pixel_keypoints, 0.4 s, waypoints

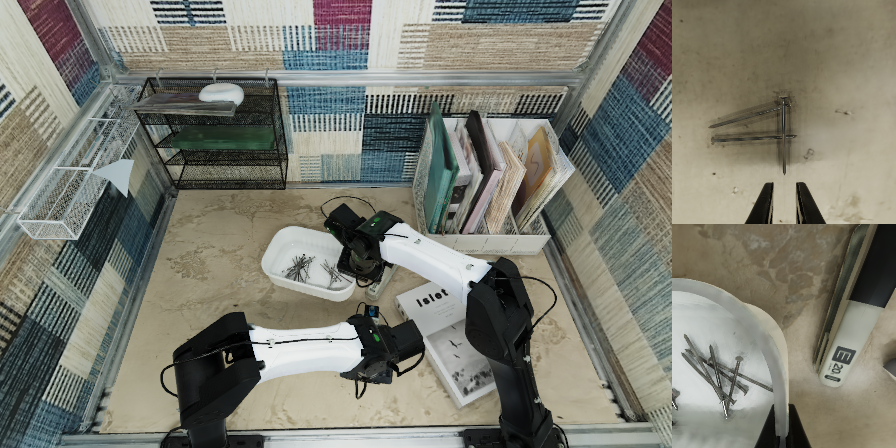R 54 118 912, -4 39 92, 94 33 -10, 5. L 65 312 818, 4 44 90, 99 11 -10, 16. Camera 886, 0 -62 -78

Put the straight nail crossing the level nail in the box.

R528550500518571500526574500 L532706506539715506519711506
